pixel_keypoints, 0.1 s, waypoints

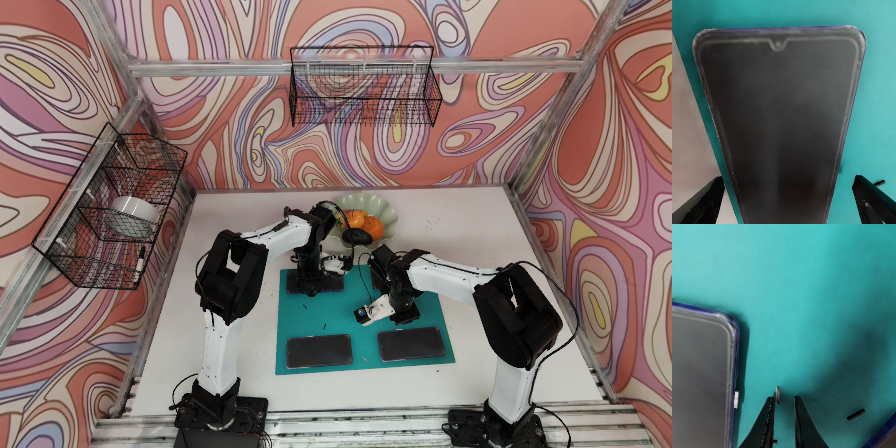R 159 246 909, 2 63 78, -31 -73 60, 15. L -70 156 977, 0 63 78, 5 78 -63, 91. Camera 888, -1 -62 -78

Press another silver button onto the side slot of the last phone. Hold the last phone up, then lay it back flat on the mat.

R565608506563650503557629508 L474547509477611505477556511
